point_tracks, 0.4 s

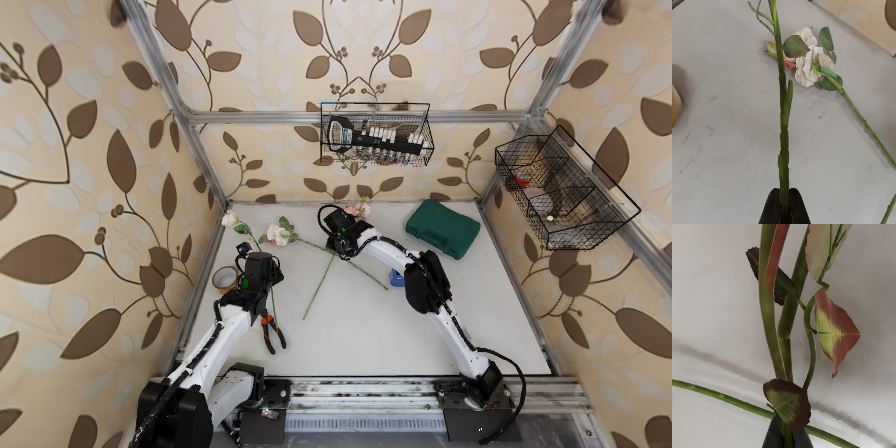R 2 87 1037, -22 22 95, 92 37 12, 3. L -213 139 860, -10 -17 98, 86 -51 0, 2. Camera 905, -1 -64 -77
0: (344.5, 242.2, 0.923)
1: (333.8, 246.2, 1.036)
2: (339.4, 248.3, 1.039)
10: (260.9, 283.6, 0.742)
11: (270.5, 267.1, 0.860)
12: (264.4, 270.7, 0.860)

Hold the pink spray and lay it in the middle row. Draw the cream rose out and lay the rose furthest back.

0: (343.6, 237.2, 0.906)
1: (331.1, 240.4, 1.017)
2: (336.1, 242.4, 1.021)
10: (260.8, 281.8, 0.739)
11: (270.6, 264.1, 0.856)
12: (265.1, 267.3, 0.856)
